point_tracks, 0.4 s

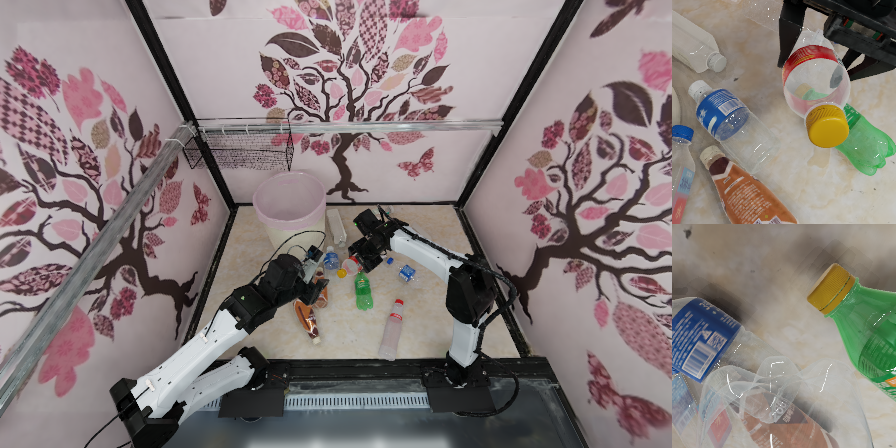R 76 138 875, -34 51 79, 59 77 -24, 58. L -54 156 718, 52 -7 85, 77 48 -42, 55. Camera 897, -1 -64 -77
0: (372.5, 248.0, 0.780)
1: (350.7, 253.6, 0.884)
2: (364.0, 271.1, 0.866)
10: (289.9, 289.1, 0.616)
11: (327.0, 284.3, 0.702)
12: (308.5, 269.7, 0.734)

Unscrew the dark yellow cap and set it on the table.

0: (370.4, 249.3, 0.750)
1: (347.4, 255.7, 0.850)
2: (357.9, 272.5, 0.833)
10: (291.6, 288.7, 0.606)
11: (329.9, 285.2, 0.689)
12: (312.0, 269.5, 0.723)
